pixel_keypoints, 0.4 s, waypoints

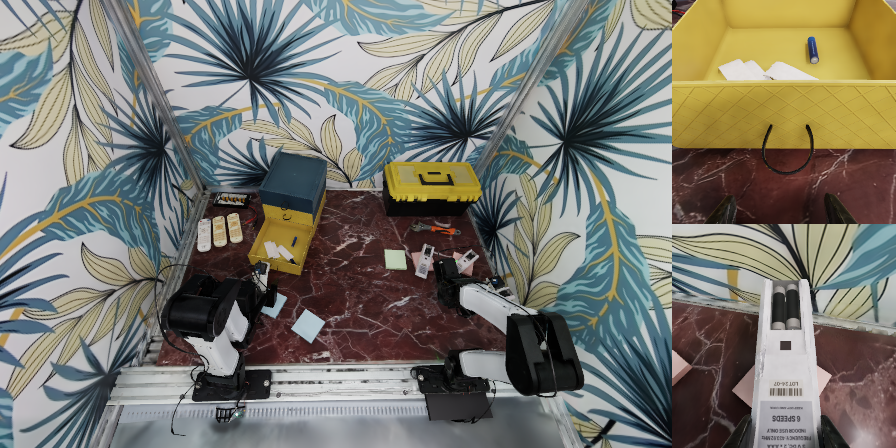R 449 239 880, 77 23 60, 23 78 -59, 40. L -226 188 938, 14 -40 90, 98 19 -7, 52. Camera 901, 5 -60 -80

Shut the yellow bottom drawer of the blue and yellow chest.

R623608501640608487643617514 L420615499444581496424574496
